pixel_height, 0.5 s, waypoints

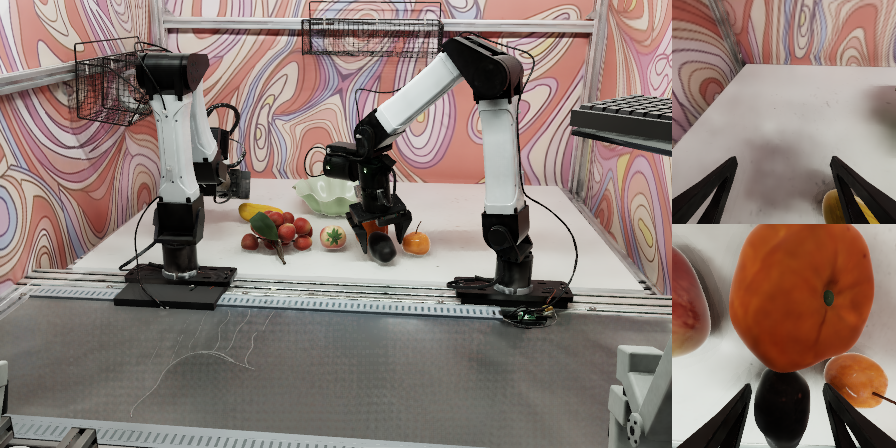R 91 471 1232, 12 96 24, 95 -18 25, 73. L -275 428 1487, -7 42 90, 100 5 6, 95. Camera 503, 0 33 94, 100 0 0

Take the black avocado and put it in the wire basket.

R380242031502501502499 L222188076
